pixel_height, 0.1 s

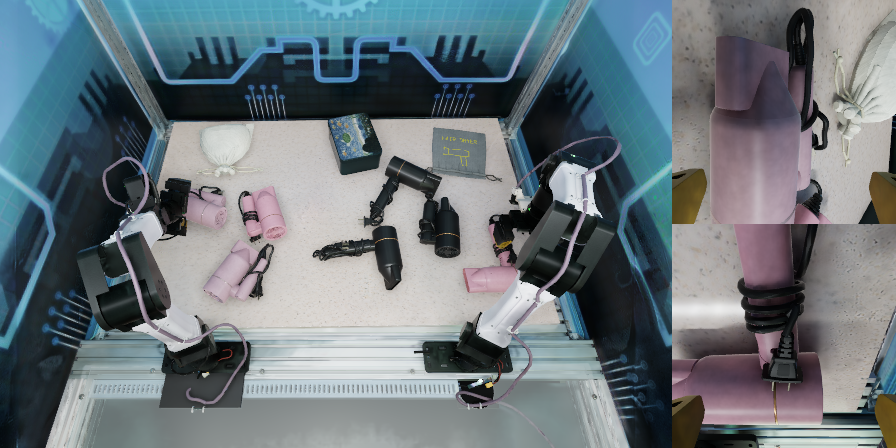R 456 842 423, -1 98 -20, 100 1 0, 89. L -405 857 552, 5 73 68, 19 -68 71, 89. Camera 943, 0 87 50, 100 0 0

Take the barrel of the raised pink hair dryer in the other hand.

R522245102500500500501 L184211095492501500501
